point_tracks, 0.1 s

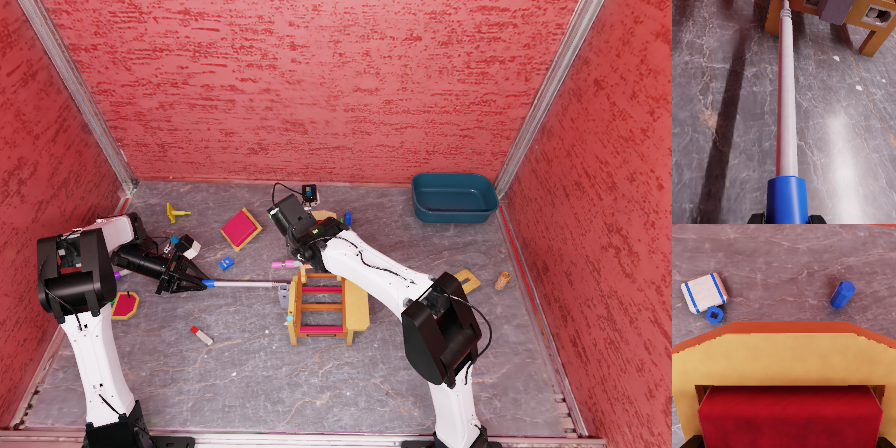R -44 25 889, 4 -10 99, 100 -8 -5, 70. L -322 142 929, 87 39 30, 2 58 -81, 18. Camera 872, 2 -63 -78
0: (311.5, 242.7, 0.769)
1: (297.7, 236.4, 0.891)
2: (336.2, 233.5, 0.886)
10: (152.3, 265.2, 0.893)
11: (200.6, 288.6, 0.913)
12: (204.7, 277.6, 0.944)

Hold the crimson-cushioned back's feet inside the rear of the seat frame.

0: (313.9, 245.7, 0.767)
1: (302.4, 237.7, 0.888)
2: (336.5, 235.6, 0.883)
10: (152.3, 265.2, 0.893)
11: (201.4, 286.5, 0.919)
12: (203.9, 279.7, 0.938)
